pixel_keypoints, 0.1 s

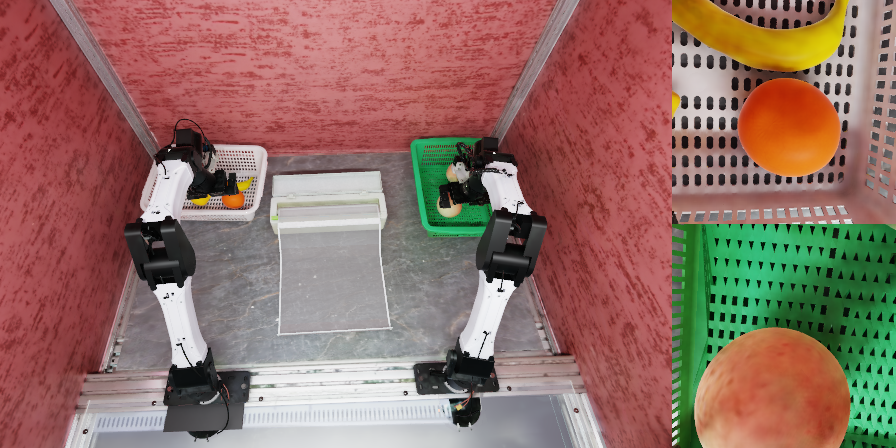R 364 -65 1050, -7 30 95, 99 -11 10, 91. L -342 -94 1038, 12 21 97, 99 -10 -10, 91. Camera 948, 0 -52 -85

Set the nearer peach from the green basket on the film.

R634447520600473519634467518 L366431498403449499368455499
